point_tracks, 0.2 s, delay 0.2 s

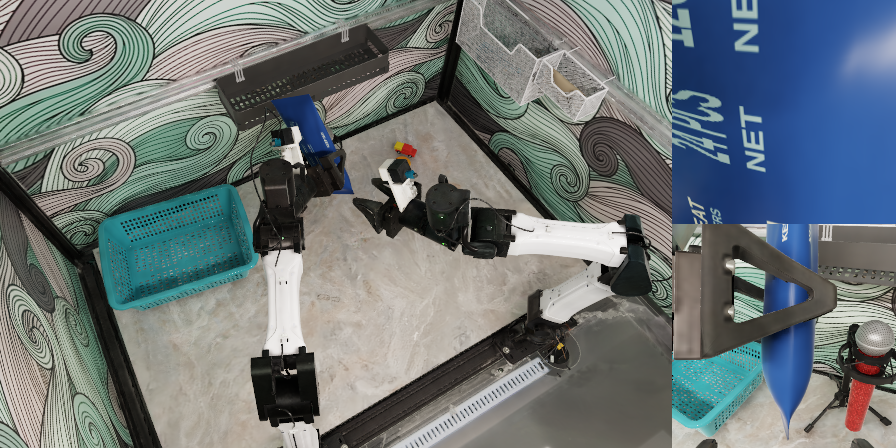R 63 -60 1004, -78 -41 47, 61 -65 46, 55. L -21 -132 1032, 45 -65 61, 78 -5 -62, 79. Camera 1189, -1 -53 -85
0: (421.7, 218.2, 0.948)
1: (357.1, 205.5, 0.987)
2: (379.6, 181.6, 1.021)
10: (295.3, 195.0, 0.958)
11: (344.9, 155.0, 1.001)
12: (307.0, 161.2, 1.062)

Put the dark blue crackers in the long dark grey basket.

0: (420.7, 218.0, 0.950)
1: (356.2, 205.4, 0.989)
2: (379.2, 181.2, 1.024)
10: (294.4, 191.7, 0.952)
11: (342.2, 150.8, 0.994)
12: (307.9, 155.0, 1.049)
